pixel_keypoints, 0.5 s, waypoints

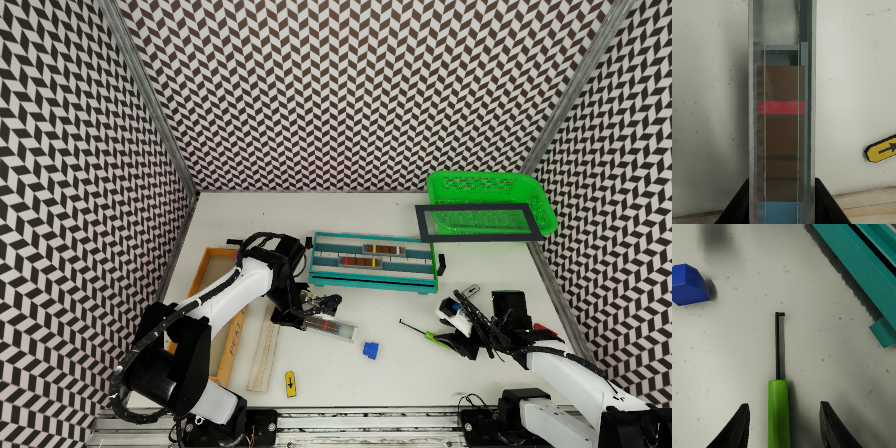R 266 266 850, -63 14 76, 49 -69 53, 43. L -78 233 828, 32 66 68, -23 75 -62, 37. Camera 883, 1 -63 -77

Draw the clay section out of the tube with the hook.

R651671506601677504607649501 L448604500466654505471629495
